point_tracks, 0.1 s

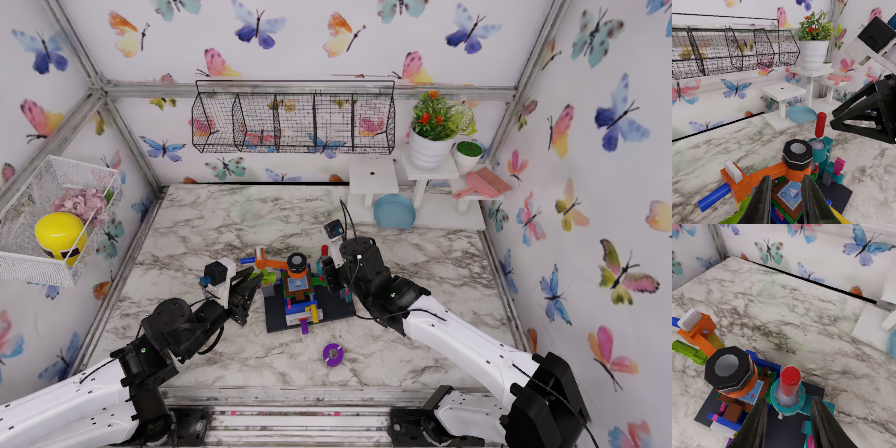R -12 76 768, -45 -26 85, 86 -39 33, 31. L -174 110 700, 56 -60 57, 83 44 -35, 24. Camera 881, 1 -63 -77
0: (357.4, 278.0, 0.666)
1: (321.1, 261.8, 0.759)
2: (340.4, 252.3, 0.776)
10: (208.1, 320.4, 0.631)
11: (260.8, 282.0, 0.692)
12: (245.1, 271.5, 0.707)

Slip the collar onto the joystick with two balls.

0: (357.4, 278.0, 0.665)
1: (321.0, 261.8, 0.759)
2: (340.4, 252.2, 0.776)
10: (208.2, 320.2, 0.630)
11: (261.1, 281.8, 0.691)
12: (245.2, 271.2, 0.707)
